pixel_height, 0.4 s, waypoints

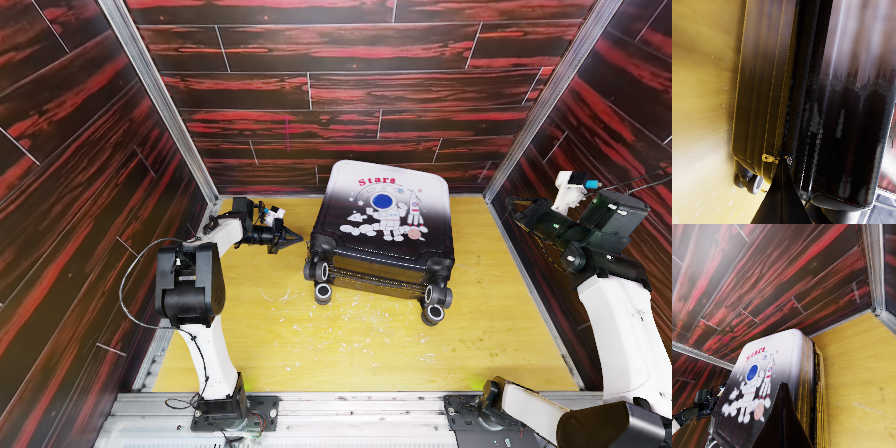R 408 448 427, -26 28 93, 77 64 2, 0. L -119 663 479, 89 40 19, 40 -91 7, 0. Camera 797, -1 78 63, 100 1 0

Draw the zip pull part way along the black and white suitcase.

R512202349 L293253122502503476500
